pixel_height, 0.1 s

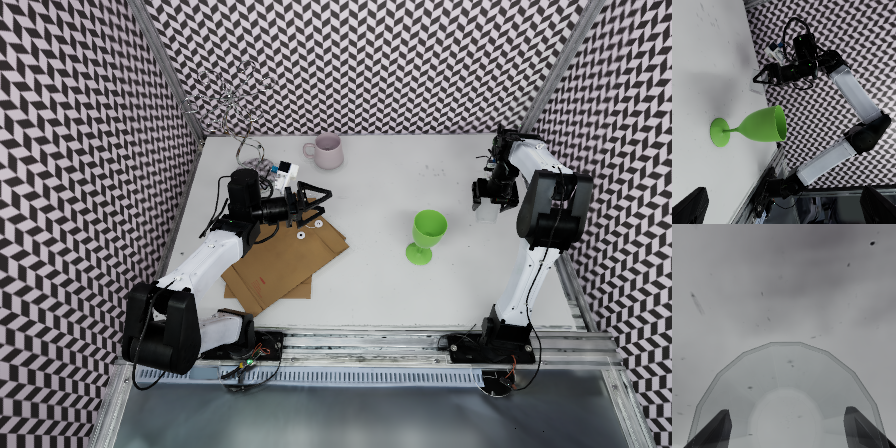R 423 832 574, 4 100 -3, 99 -4 -15, 69. L -46 655 472, 95 16 27, 23 -95 -21, 93. Camera 895, -2 85 53, 100 2 0

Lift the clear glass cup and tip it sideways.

R477215063461493510487 L323203240500500500501
